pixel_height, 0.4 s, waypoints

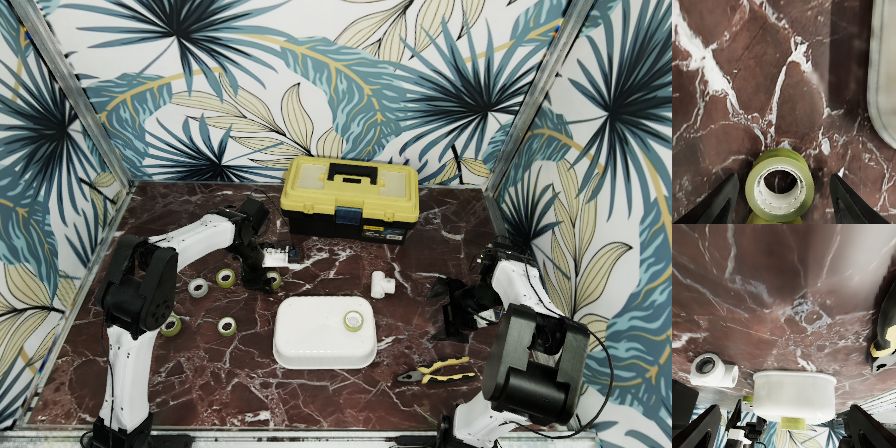R 241 797 375, -50 86 7, -3 7 -100, 89. L -146 862 506, 33 94 -1, 3 -2 -100, 70. Camera 883, 2 78 62, 100 -3 0

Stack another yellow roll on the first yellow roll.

R434317086500501500501 L271279022500500500476
